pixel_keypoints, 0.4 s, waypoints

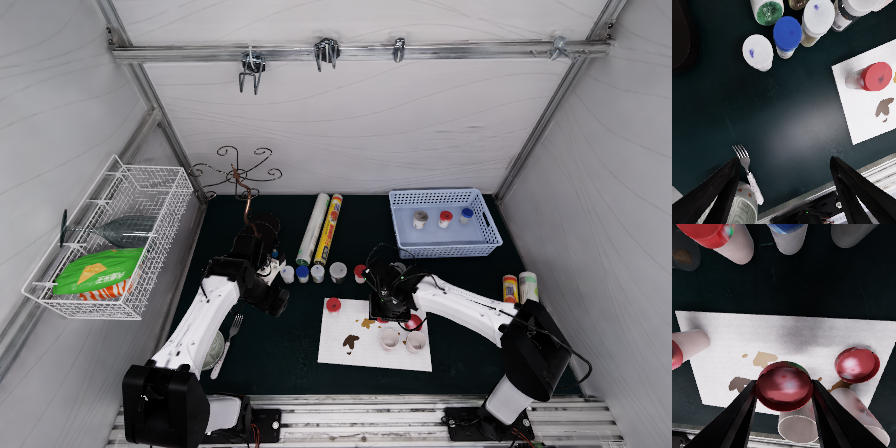R 133 252 867, -9 49 87, 99 10 5, 52. L -180 201 829, 17 43 89, 89 32 -33, 93. Camera 905, -1 -62 -78

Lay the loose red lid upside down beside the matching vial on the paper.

R558629542541642542563644534 L412598491446634492407607485
